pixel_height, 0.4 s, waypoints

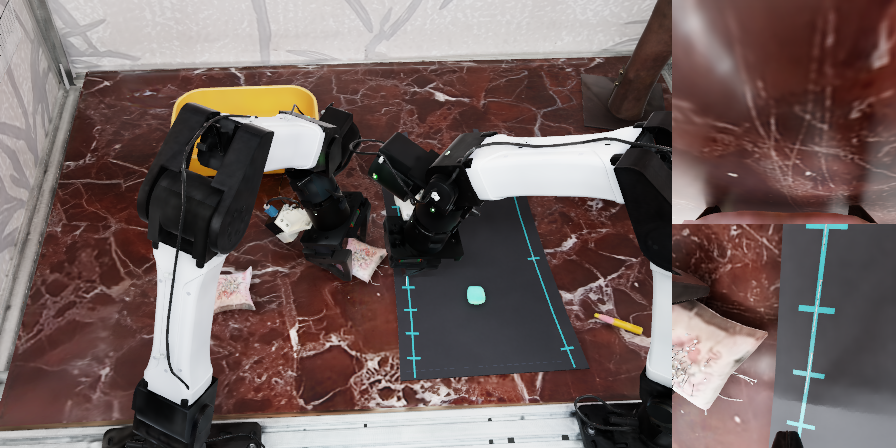R 106 843 567, -18 98 8, 98 17 13, 0. L 26 869 605, 35 93 -13, 35 0 94, 63. Camera 883, 0 79 61, 100 0 0

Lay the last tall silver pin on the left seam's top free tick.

R411274024497502499499 L352256014500500500478
